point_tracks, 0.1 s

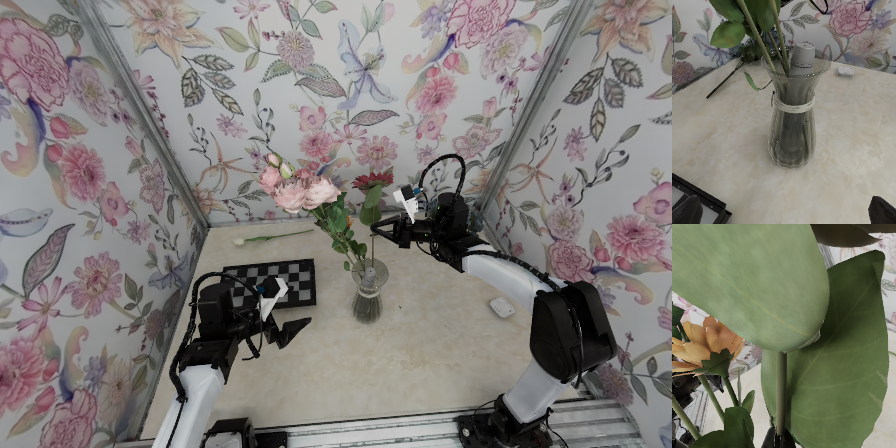R 104 10 726, -97 -7 21, 22 -30 93, 3. L -93 193 665, 83 -19 52, 52 60 -61, 95. Camera 832, -3 -69 -72
0: (423.9, 231.1, 0.700)
1: (375.5, 229.1, 0.715)
2: (376.3, 226.3, 0.736)
10: (246.6, 323.8, 0.602)
11: (307.9, 324.6, 0.630)
12: (287.0, 287.3, 0.700)

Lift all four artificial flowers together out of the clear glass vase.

0: (415.9, 226.9, 0.710)
1: (368.8, 231.8, 0.713)
2: (368.5, 229.2, 0.732)
